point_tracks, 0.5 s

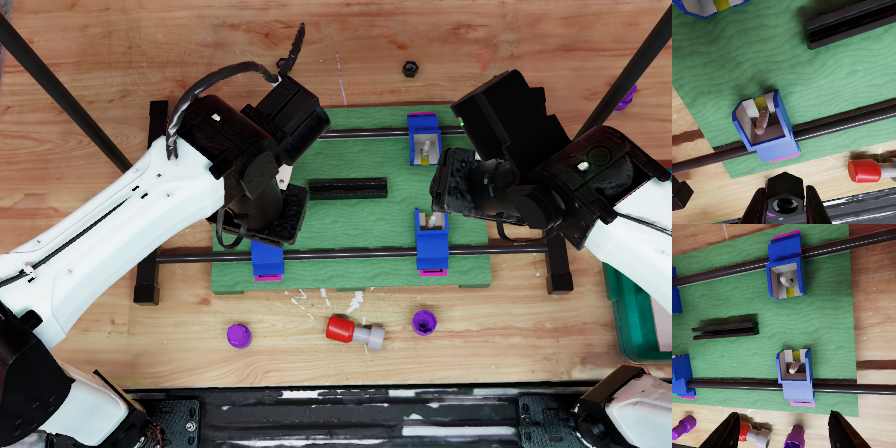R 145 -39 718, -20 -1 98, 97 16 20, 57. L -83 6 762, 4 31 95, 96 25 -12, 21. Camera 846, -3 -32 -95
0: (509.7, 185.0, 0.601)
1: (429.4, 185.0, 0.710)
2: (491.1, 196.1, 0.726)
10: (252.0, 193.8, 0.648)
11: (284.6, 232.7, 0.759)
12: (252.8, 224.3, 0.764)

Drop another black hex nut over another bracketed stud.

0: (509.6, 184.9, 0.601)
1: (429.5, 184.9, 0.711)
2: (490.8, 195.9, 0.726)
10: (242.5, 175.8, 0.669)
11: (271.3, 214.6, 0.781)
12: (248.9, 209.6, 0.785)
